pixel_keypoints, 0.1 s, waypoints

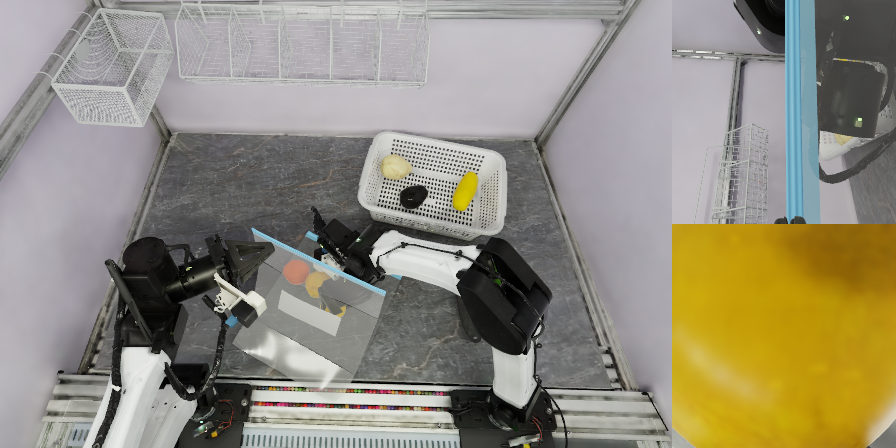R -1 189 840, -33 67 66, 77 -21 60, 56. L -123 44 654, 88 -36 32, -4 60 80, 3. Camera 845, 0 -53 -85

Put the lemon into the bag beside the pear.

R518578496484631497508615494 L363577500431542497430533504
